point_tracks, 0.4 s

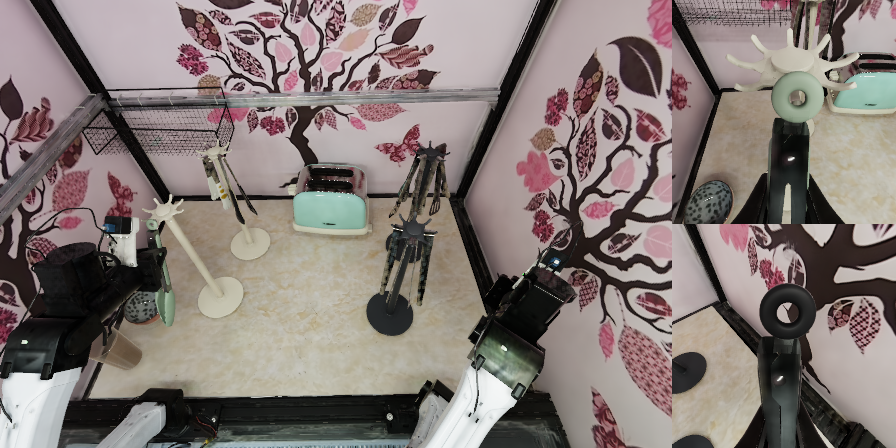R 375 127 606, 59 -20 78, 75 51 -43, 18. L -376 60 638, 6 -41 91, 100 4 -5, 24. Camera 883, -2 -64 -77
0: (517.0, 313.9, 0.512)
1: (515.0, 282.1, 0.614)
2: (534.4, 293.5, 0.598)
10: (114.9, 287.0, 0.529)
11: (166.3, 253.2, 0.637)
12: (146.1, 252.3, 0.639)

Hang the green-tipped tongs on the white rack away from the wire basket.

0: (516.9, 313.9, 0.512)
1: (519.6, 284.7, 0.610)
2: (529.8, 290.7, 0.602)
10: (119.5, 285.5, 0.541)
11: (163.9, 252.6, 0.650)
12: (154.8, 252.2, 0.651)
